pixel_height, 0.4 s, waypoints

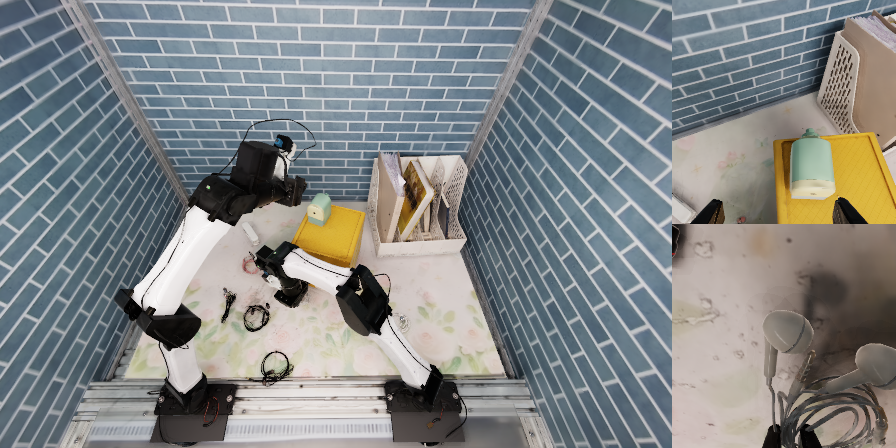R -110 845 377, 7 100 -4, 52 0 85, 11. L -104 476 531, 32 53 79, 93 0 -38, 59. Camera 891, 1 77 64, 100 -2 0

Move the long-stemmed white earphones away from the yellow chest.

R299302052497499497489 L292183415500500500499
